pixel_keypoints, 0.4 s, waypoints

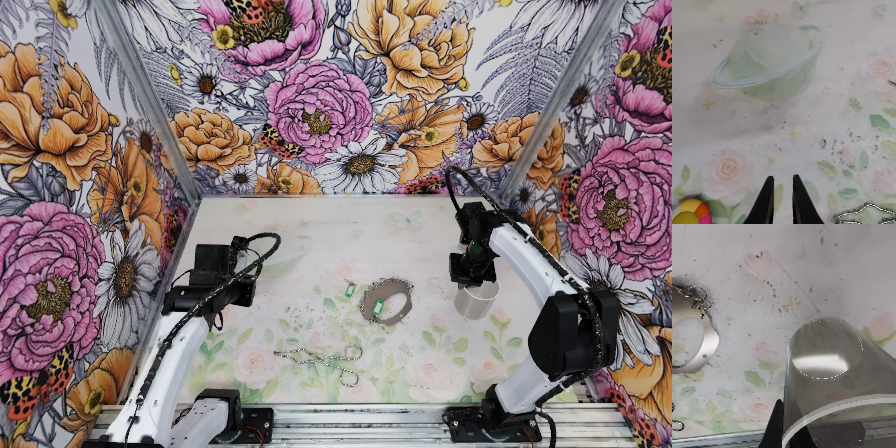R 325 157 846, 0 65 76, 99 13 -12, 5. L -222 146 806, 11 5 99, 98 15 -12, 14. Camera 886, 0 -65 -76

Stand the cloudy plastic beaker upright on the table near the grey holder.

R628544533611582530618584530 L389598506420591504404586505
